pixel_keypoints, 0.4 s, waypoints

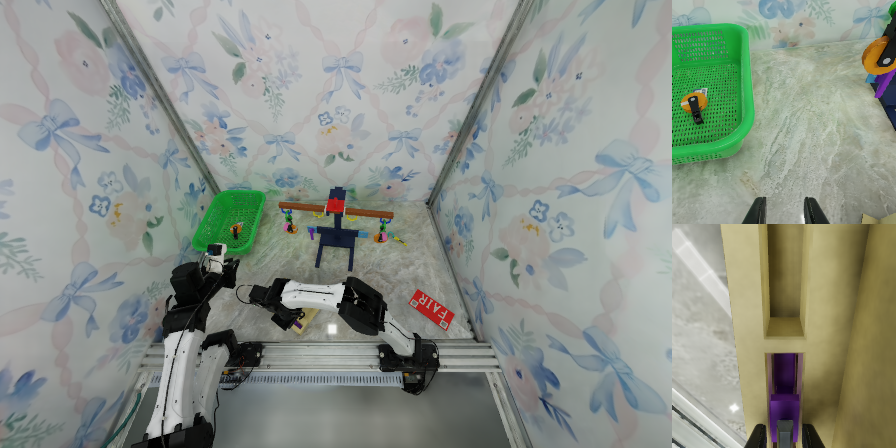R -162 349 807, 0 63 78, 56 -65 52, 20. L -354 131 758, 17 -43 89, 98 14 -11, 23. Camera 898, 0 -63 -78

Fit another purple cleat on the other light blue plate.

R451625505454646508459636501 L375592500405558499392555501
